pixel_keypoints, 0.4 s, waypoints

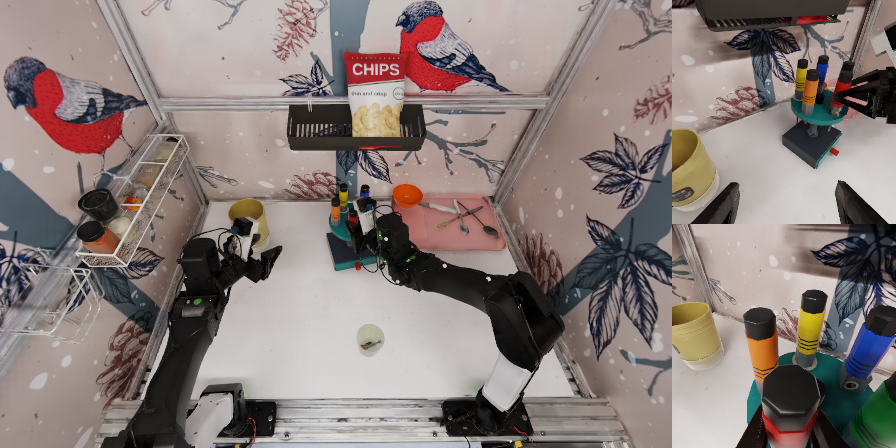R 49 -6 877, -51 -45 73, 85 -41 33, 26. L -170 50 764, 53 -44 72, 84 42 -36, 64. Camera 885, 0 -65 -76

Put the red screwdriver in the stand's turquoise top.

R543528500505505494528488506 L394570500446543498418518502
